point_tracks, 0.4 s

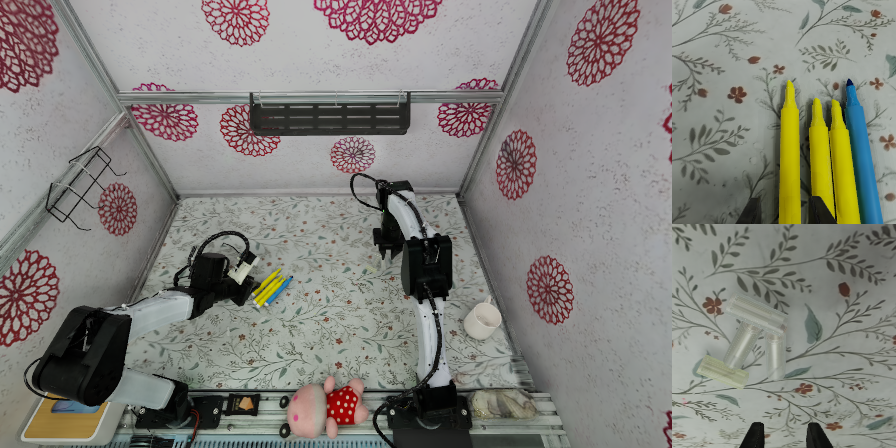R 164 99 961, 2 75 66, 100 -1 -2, 24. L -252 180 926, 45 3 89, 79 46 -41, 26. Camera 875, -1 -64 -77
0: (391.7, 226.9, 0.882)
1: (380.8, 255.3, 0.961)
2: (394.8, 255.2, 0.961)
10: (222.9, 289.4, 0.819)
11: (258.7, 287.1, 0.917)
12: (248.5, 279.0, 0.936)

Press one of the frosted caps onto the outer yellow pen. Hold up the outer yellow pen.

0: (389.7, 233.8, 0.911)
1: (379.0, 260.5, 0.991)
2: (392.4, 260.6, 0.990)
10: (225.0, 292.4, 0.834)
11: (260.3, 289.6, 0.932)
12: (250.2, 281.4, 0.951)
